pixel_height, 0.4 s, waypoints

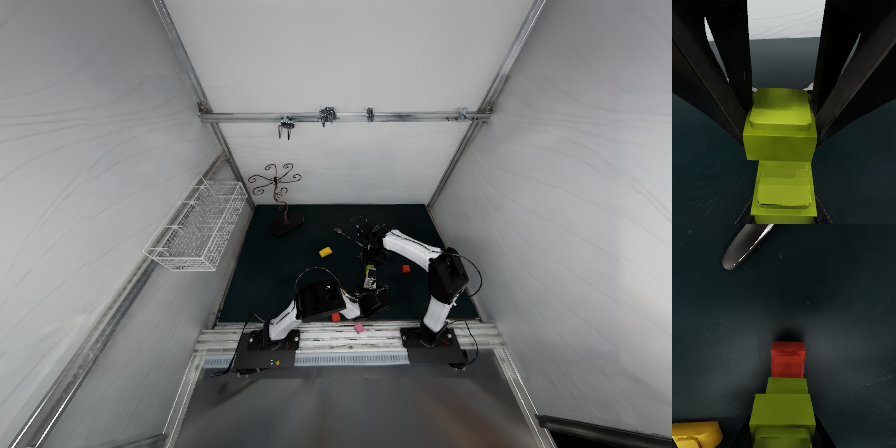R 162 793 420, -3 100 3, 99 4 -15, 31. L 159 842 388, 15 26 95, 99 0 -16, 31. Camera 886, 0 77 64, 100 0 0

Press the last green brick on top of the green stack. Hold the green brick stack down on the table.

R370266084498501499469 L369276044500499501469
